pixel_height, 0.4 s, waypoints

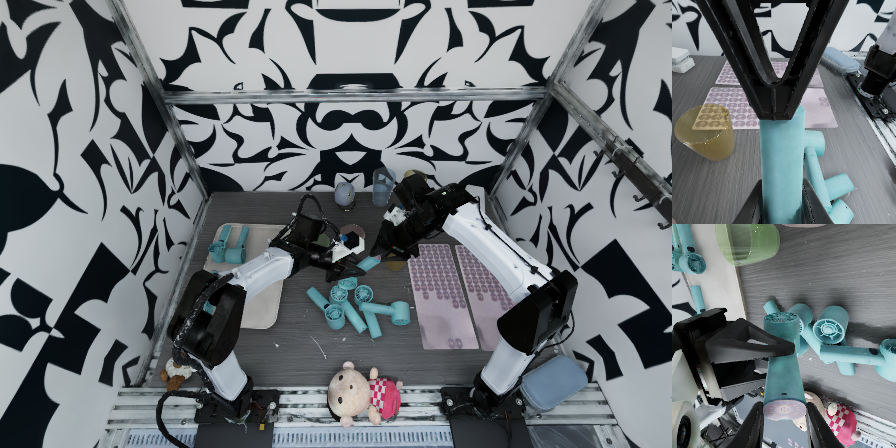R 111 650 418, -54 84 -1, 84 54 -8, 27. L 69 712 415, 92 38 -6, -4 -5 -100, 22. Camera 887, 0 78 62, 100 0 0

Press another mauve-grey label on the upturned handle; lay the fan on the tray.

R379255235500500500495 L361268176500500499489
